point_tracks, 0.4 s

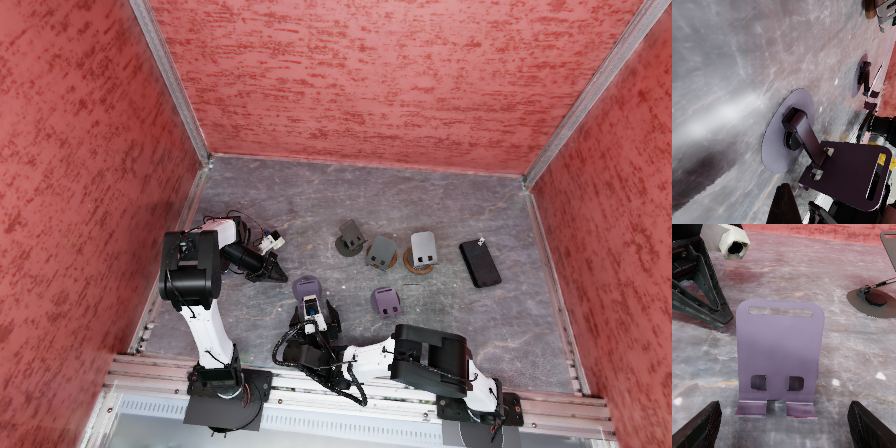R -62 225 946, -18 -61 77, 98 -19 8, 77. L -148 153 992, 75 50 44, 63 -30 -72, 0. Camera 961, 1 -54 -84
0: (319.1, 347.3, 0.854)
1: (295.0, 311.7, 0.943)
2: (330.5, 304.2, 0.950)
10: (246.8, 259.1, 0.939)
11: (285.3, 277.9, 0.985)
12: (281.6, 279.3, 0.999)

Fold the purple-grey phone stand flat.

0: (318.8, 346.7, 0.850)
1: (294.1, 311.0, 0.937)
2: (329.8, 303.6, 0.947)
